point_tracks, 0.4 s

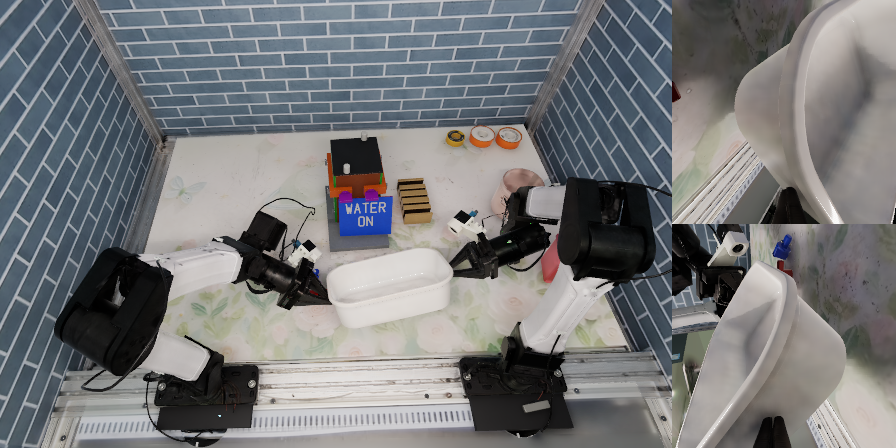R 235 98 793, -91 39 14, 33 47 82, 0. L -17 154 789, 87 45 20, 46 -60 -66, 0. Camera 836, -2 -57 -82
0: (505.7, 249.1, 0.776)
1: (448.9, 269.4, 0.785)
2: (449.8, 273.0, 0.801)
10: (274.9, 274.6, 0.765)
11: (329.8, 296.7, 0.783)
12: (325.5, 301.2, 0.796)

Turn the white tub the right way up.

0: (509.9, 264.1, 0.786)
1: (457.5, 291.7, 0.793)
2: (456.8, 291.4, 0.812)
10: (291.6, 272.5, 0.765)
11: (345.5, 293.6, 0.790)
12: (341.5, 294.4, 0.807)
